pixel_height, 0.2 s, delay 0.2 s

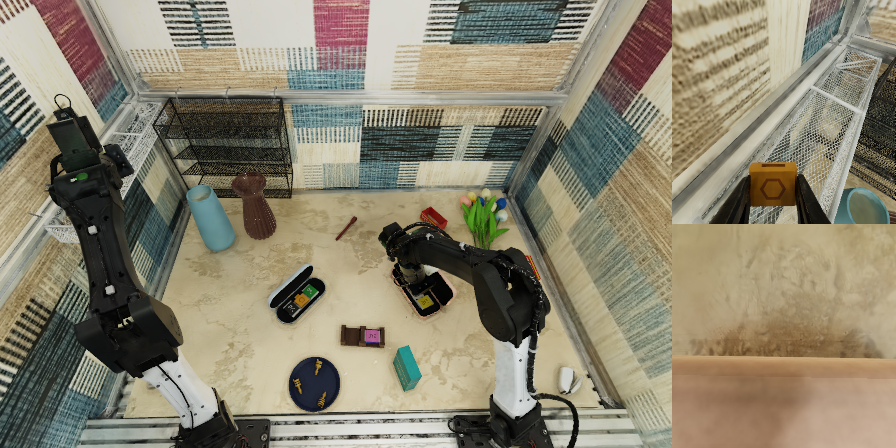R 223 848 470, 29 94 15, 43 1 -90, 31. L -509 474 562, -52 43 74, 82 0 58, 31. Camera 875, -1 77 63, 100 1 0

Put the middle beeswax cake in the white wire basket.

R419286026499500499469 L100162403501499500469
